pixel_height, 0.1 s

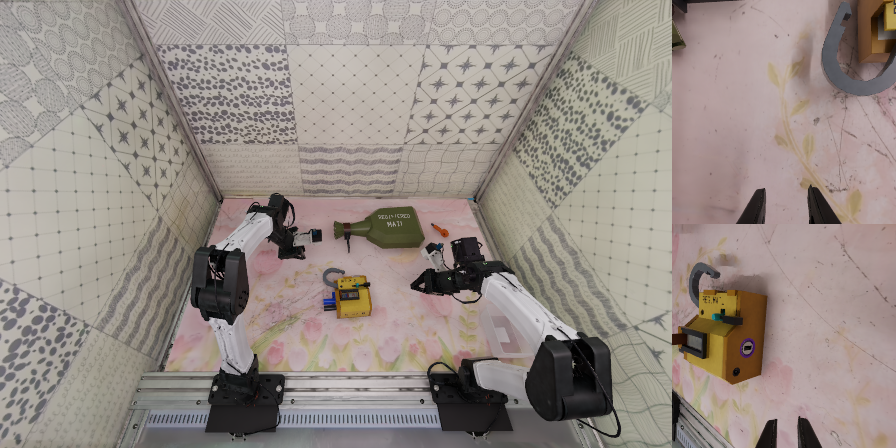R 245 756 378, -60 76 24, 80 58 17, 14. L -116 778 509, 42 90 10, 6 8 -100, 26. Camera 882, 0 77 63, 100 0 0

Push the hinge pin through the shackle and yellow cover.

R416286126500500500499 L296244097503487487501
